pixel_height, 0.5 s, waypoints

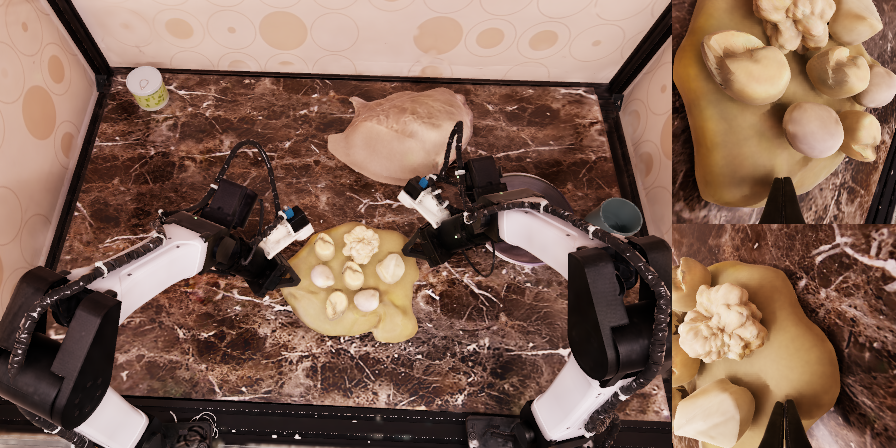R 137 821 328, -63 78 4, 63 48 61, 3. L -74 810 266, 63 77 -5, 50 -46 -73, 1. Camera 866, 0 91 42, 100 0 0

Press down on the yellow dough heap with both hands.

R414263019493500493499 L287297024490500511499
